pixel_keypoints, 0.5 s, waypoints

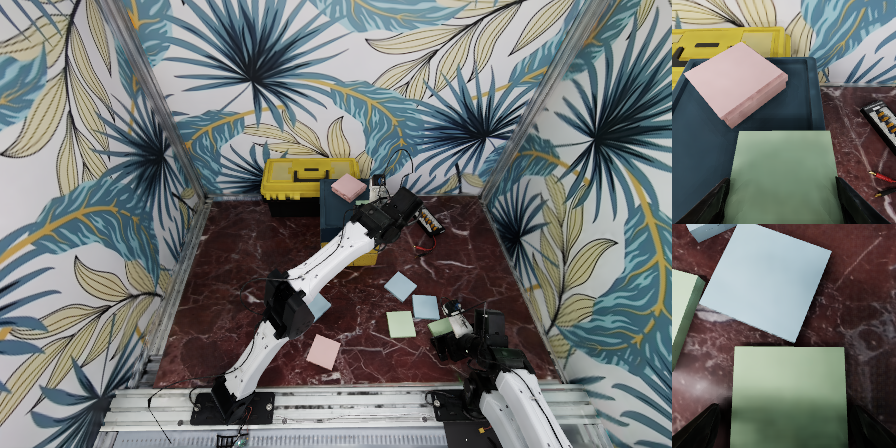R 327 328 857, -19 14 97, 95 -24 22, 94. L 100 -34 838, -10 -26 96, 100 -2 10, 74. Camera 882, 2 -62 -78

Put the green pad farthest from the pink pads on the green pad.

R638683500598674505625660496 L546501513556484511517485512
